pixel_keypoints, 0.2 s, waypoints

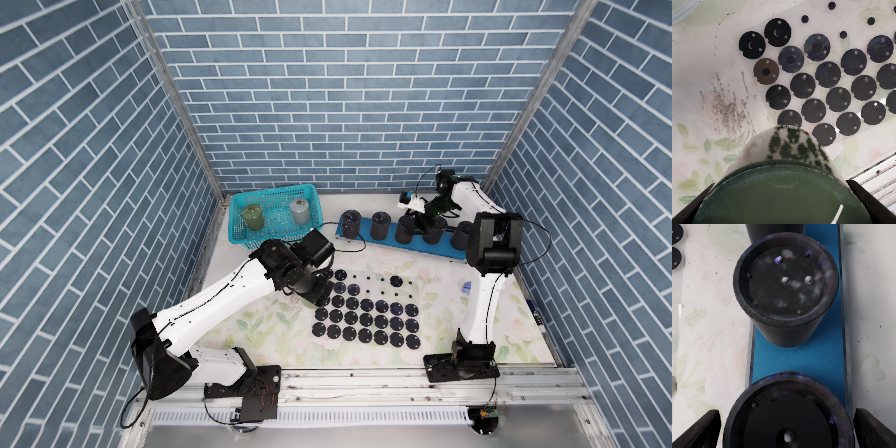R 260 -4 983, -59 42 69, 20 -75 63, 84. L -64 172 739, 16 40 90, 85 41 -33, 78. Camera 883, -1 -63 -78

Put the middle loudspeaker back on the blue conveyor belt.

R604464428571505443573464439 L464580500490606502464583497
